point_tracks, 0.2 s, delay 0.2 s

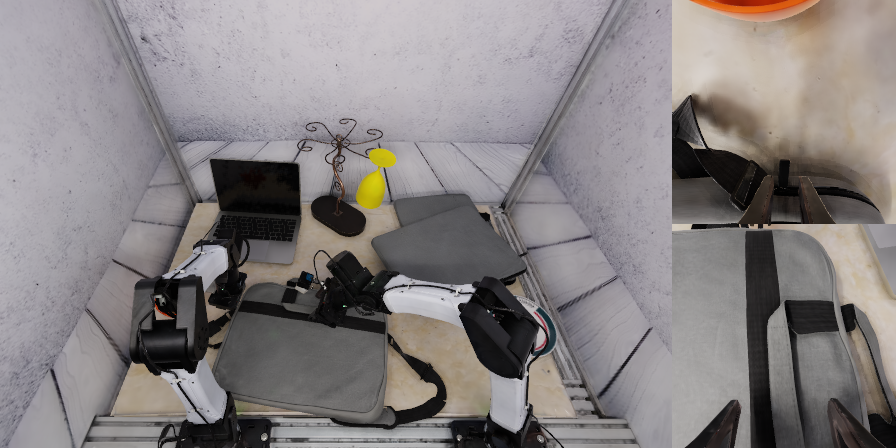R -51 218 865, -65 37 67, 25 -72 65, 60. L -290 218 907, -16 64 75, 17 -73 66, 16. Camera 876, 1 -66 -75
0: (347.3, 296.7, 0.785)
1: (312.2, 320.7, 0.839)
2: (321.0, 293.8, 0.891)
10: (227.1, 280.8, 0.817)
11: (233.3, 297.3, 0.919)
12: (228.4, 308.8, 0.895)

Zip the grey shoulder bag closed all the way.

0: (346.3, 297.9, 0.791)
1: (311.5, 321.7, 0.845)
2: (320.4, 294.9, 0.897)
10: (228.4, 284.3, 0.825)
11: (234.6, 300.3, 0.927)
12: (229.7, 311.8, 0.903)
